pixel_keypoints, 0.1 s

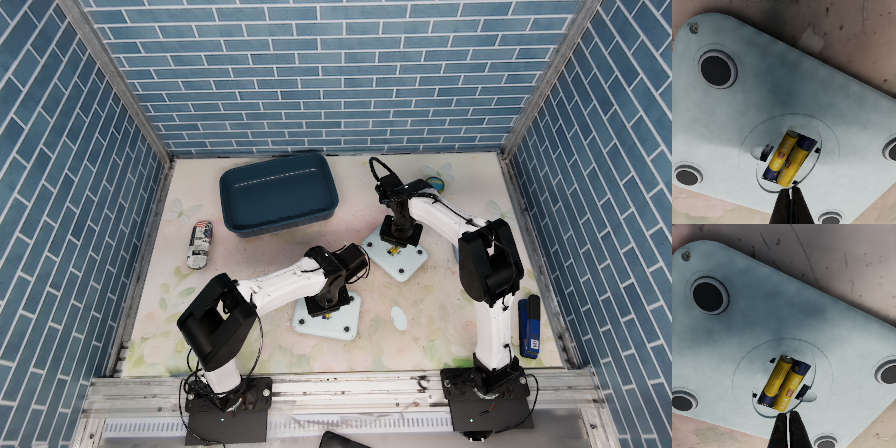R 174 59 1044, 2 51 86, 94 29 -19, 0. L -22 217 954, 1 52 86, 96 -24 14, 0. Camera 980, -1 -51 -86

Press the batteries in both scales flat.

R567500503557531502564534502 L490601501495624501488627501
